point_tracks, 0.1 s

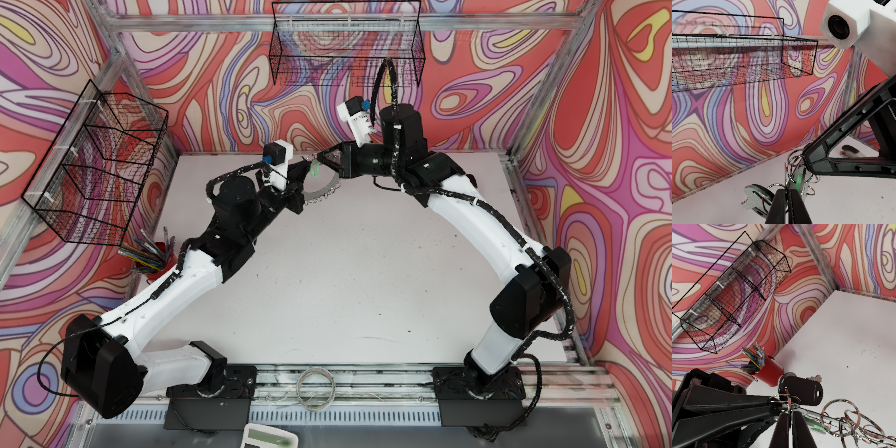R -25 -137 767, -87 -13 47, 48 -24 84, 1. L -65 -118 772, 56 -69 46, 83 46 -33, 1. Camera 937, -2 -56 -83
0: (378.1, 159.9, 0.711)
1: (320.9, 157.3, 0.758)
2: (326.3, 156.4, 0.776)
10: (266.4, 205.3, 0.717)
11: (308.5, 168.6, 0.768)
12: (300.2, 164.4, 0.776)

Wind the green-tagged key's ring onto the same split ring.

0: (378.5, 158.9, 0.713)
1: (321.4, 157.1, 0.760)
2: (326.4, 156.4, 0.777)
10: (266.7, 206.0, 0.718)
11: (308.0, 169.2, 0.771)
12: (300.2, 165.3, 0.777)
